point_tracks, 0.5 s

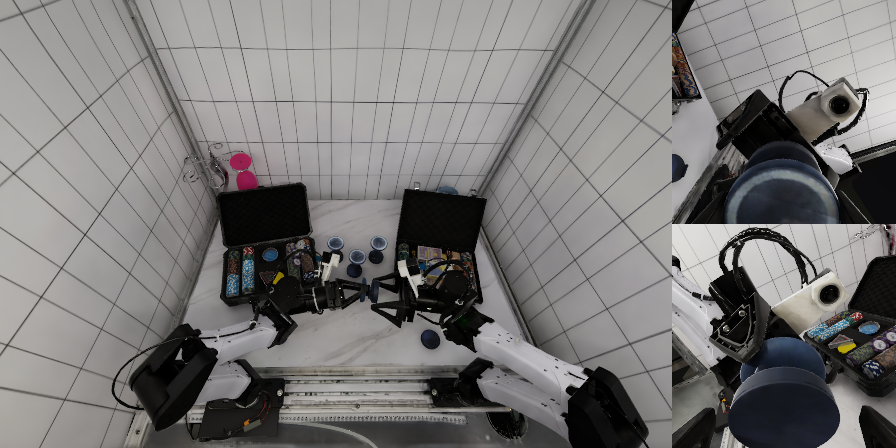R 105 179 689, -99 -9 12, 15 -46 87, 92. L 66 168 687, 98 -18 3, -4 -36 -93, 61. Camera 892, 0 -64 -77
0: (425.6, 300.1, 0.675)
1: (376.8, 310.5, 0.640)
2: (377.4, 280.1, 0.738)
10: (315.2, 299.1, 0.684)
11: (362.7, 288.1, 0.649)
12: (361.1, 292.5, 0.725)

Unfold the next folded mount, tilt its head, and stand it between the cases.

0: (425.7, 298.4, 0.670)
1: (376.7, 301.8, 0.653)
2: (377.2, 282.4, 0.713)
10: (315.2, 299.1, 0.684)
11: (362.2, 289.3, 0.668)
12: (361.5, 291.4, 0.705)
